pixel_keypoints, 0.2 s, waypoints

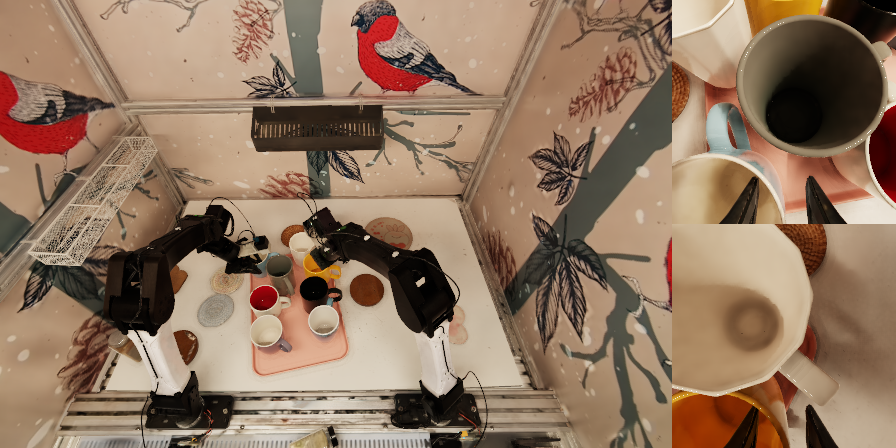R -37 104 951, -22 28 93, 77 -54 34, 32. L -239 133 921, 59 50 63, 5 76 -65, 32. Camera 877, -1 -65 -76

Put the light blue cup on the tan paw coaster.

R496537500486552506491546494 L391538500423568511423561488
